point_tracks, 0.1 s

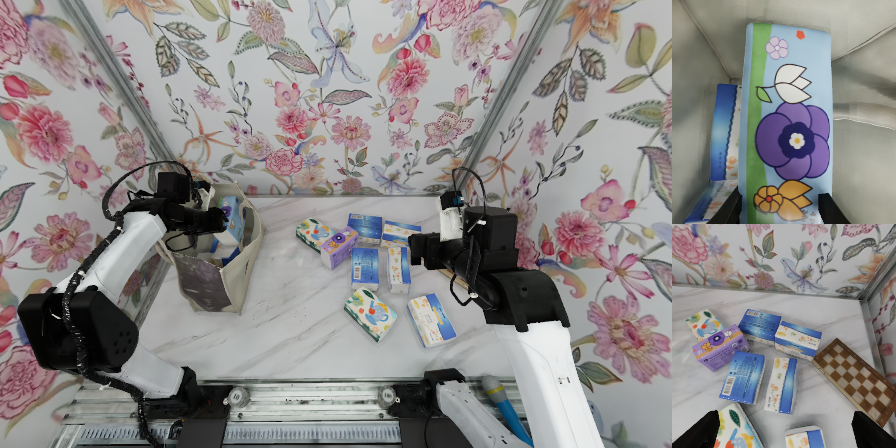R 217 34 564, -8 -24 97, 100 -7 6, 94. L -348 3 758, 18 12 98, 98 -14 -16, 45. Camera 793, 0 -64 -77
0: (462.6, 259.0, 0.448)
1: (407.5, 241.2, 0.561)
2: (456.9, 237.2, 0.568)
10: (191.2, 219.7, 0.640)
11: (230.5, 223.4, 0.752)
12: (211.1, 226.4, 0.763)

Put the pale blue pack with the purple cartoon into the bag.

0: (462.6, 259.0, 0.448)
1: (407.3, 241.2, 0.561)
2: (457.1, 237.2, 0.568)
10: (207.6, 232.3, 0.705)
11: (239.8, 240.0, 0.815)
12: (223.6, 241.3, 0.823)
